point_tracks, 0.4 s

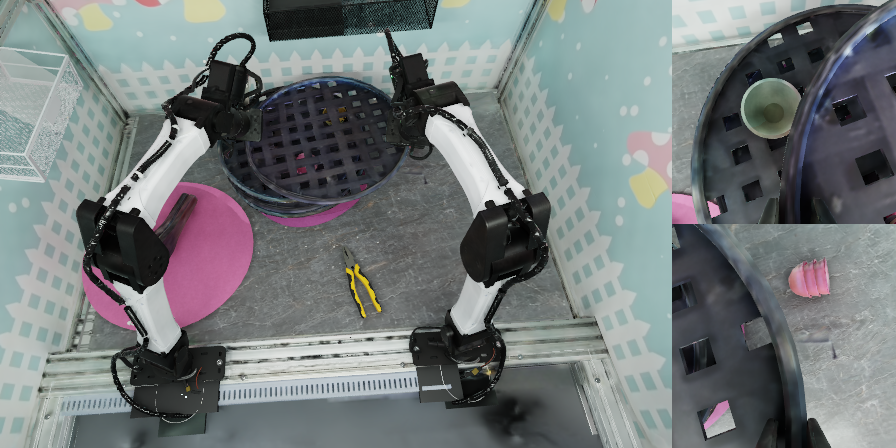R 157 -193 865, 5 -2 100, 99 11 -5, 18. L -198 -222 889, 7 -19 98, 99 9 -5, 17. Camera 899, -2 -46 -89
0: (415.1, 123.8, 0.745)
1: (398.4, 136.0, 0.866)
2: (415.4, 137.6, 0.864)
10: (231.3, 122.6, 0.772)
11: (256.9, 126.9, 0.888)
12: (240.8, 125.6, 0.890)

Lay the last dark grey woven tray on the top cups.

0: (372.4, 104.7, 0.778)
1: (366.7, 118.2, 0.898)
2: (377.1, 119.0, 0.896)
10: (198.4, 106.4, 0.803)
11: (224.8, 110.3, 0.919)
12: (215.0, 109.6, 0.920)
